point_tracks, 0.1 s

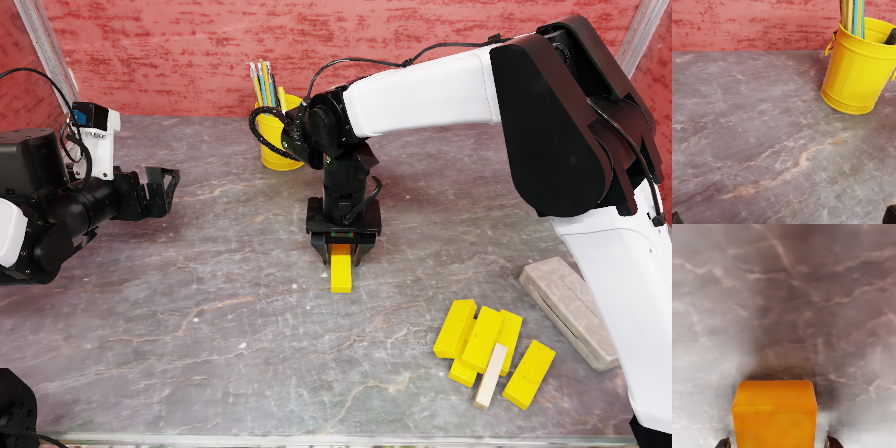R 8 49 649, -2 74 67, 100 1 2, 39. L -278 -70 622, 22 -41 89, 98 7 -21, 90. Camera 495, 2 -73 -68
0: (344.2, 193.7, 0.569)
1: (321.9, 256.0, 0.649)
2: (361.0, 256.5, 0.650)
10: (82.4, 206.3, 0.515)
11: (178.1, 177.3, 0.610)
12: (110.8, 173.5, 0.633)

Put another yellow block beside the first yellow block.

0: (345.4, 173.6, 0.547)
1: (321.9, 240.7, 0.627)
2: (362.6, 241.3, 0.628)
10: (82.4, 206.2, 0.515)
11: (178.1, 177.2, 0.610)
12: (110.8, 173.4, 0.633)
